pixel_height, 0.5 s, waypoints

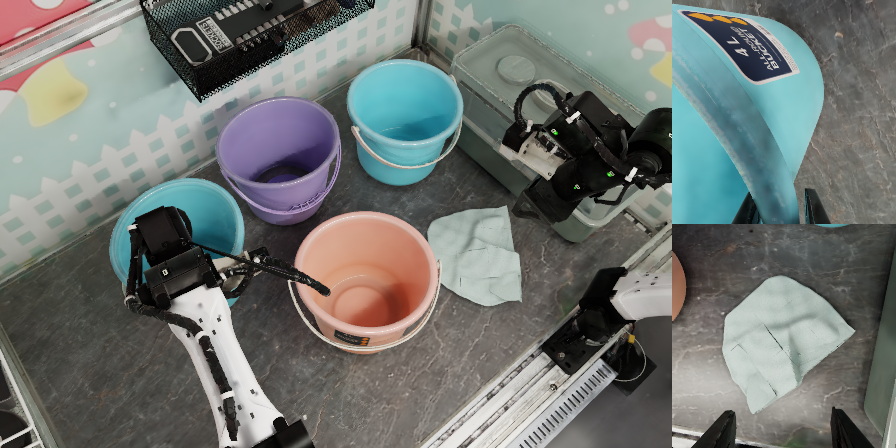R 310 736 492, -32 91 28, 67 1 75, 50. L -212 789 358, -16 91 38, 42 41 -81, 19. Camera 962, 0 86 52, 100 0 0

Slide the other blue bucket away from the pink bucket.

R529200225500500499499 L194289169500501505515
